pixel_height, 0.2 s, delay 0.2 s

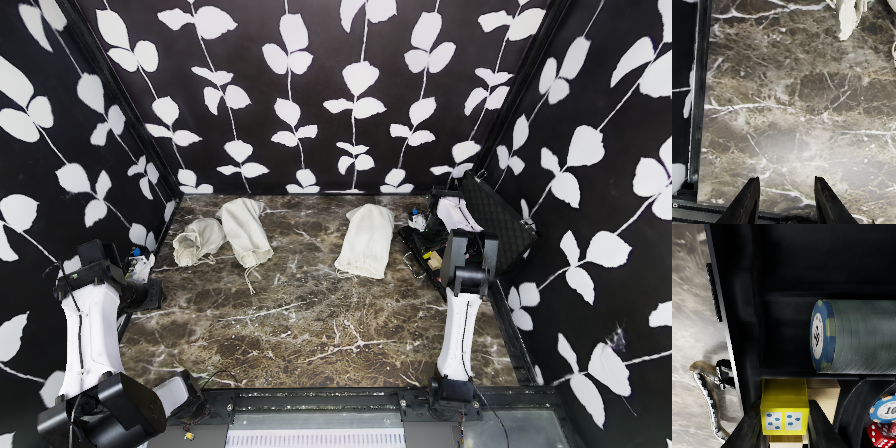R 310 836 568, 0 100 -1, 92 0 39, 29. L -449 704 327, -5 95 32, 99 0 16, 40. Camera 877, 1 77 63, 100 -1 0

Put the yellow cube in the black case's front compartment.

R427251044499500499510 L155300173500500500501
